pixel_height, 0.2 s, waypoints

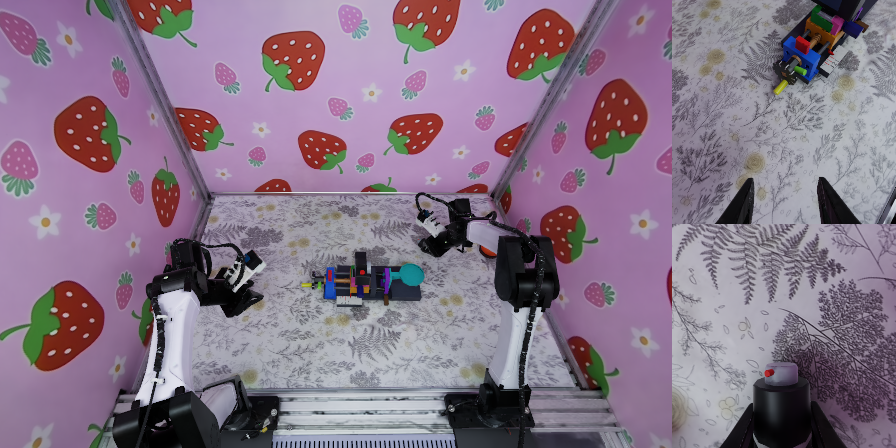R 314 857 611, -31 87 37, 77 0 64, 36. L -207 698 360, 52 75 41, 62 0 -79, 44. Camera 883, 0 77 64, 100 0 0

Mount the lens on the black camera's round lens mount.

R429241070506492496464 L254291185500500500501
